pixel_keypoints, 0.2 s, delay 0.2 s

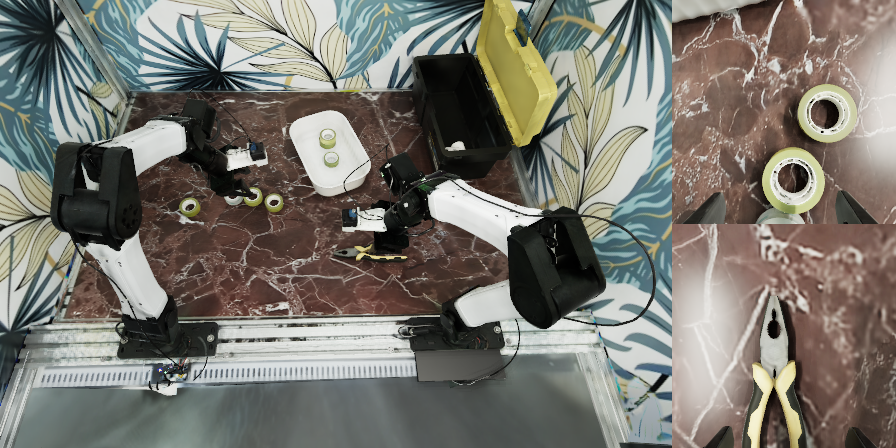R 84 34 863, -41 41 81, -4 -90 44, 61. L -220 -103 934, 48 31 82, 17 89 -43, 63. Camera 842, 1 -47 -88

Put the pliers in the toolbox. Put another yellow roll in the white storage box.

R566494502538551500534507498 L374408499412464495410419500
